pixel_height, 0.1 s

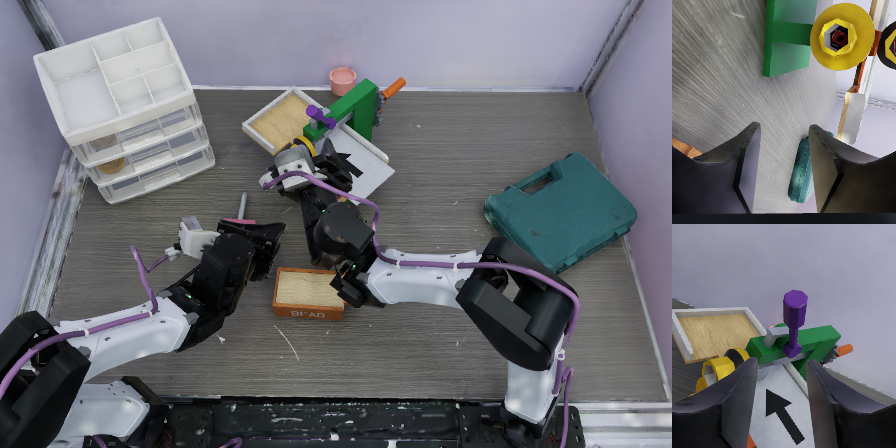R -29 716 540, -20 -18 96, 89 -43 10, 36. L -105 863 461, 16 45 88, 26 -88 40, 36. Camera 980, 0 87 49, 100 0 0

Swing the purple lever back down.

R315139274502502501501 L269233114499499504499
